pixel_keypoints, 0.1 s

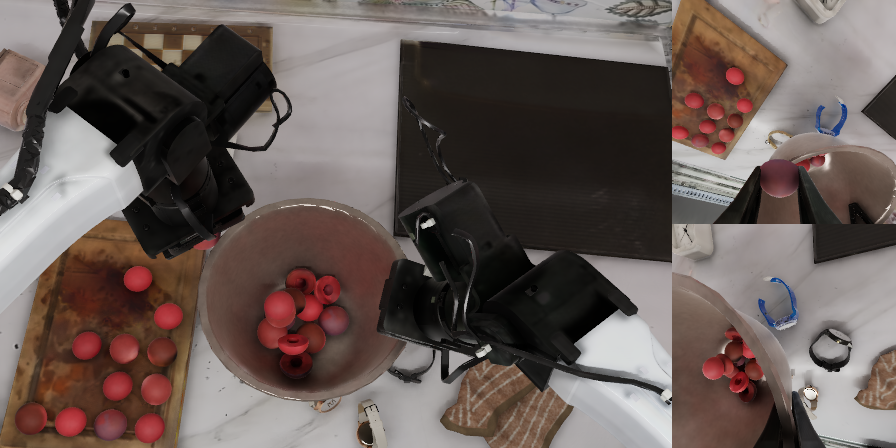R 63 85 747, -34 11 93, 91 30 30, 8. L -128 5 718, -1 33 94, 85 -49 18, 30. Camera 863, 8 -42 -90

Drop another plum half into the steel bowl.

R624626500555624502573631498 L421501471464523476420557486
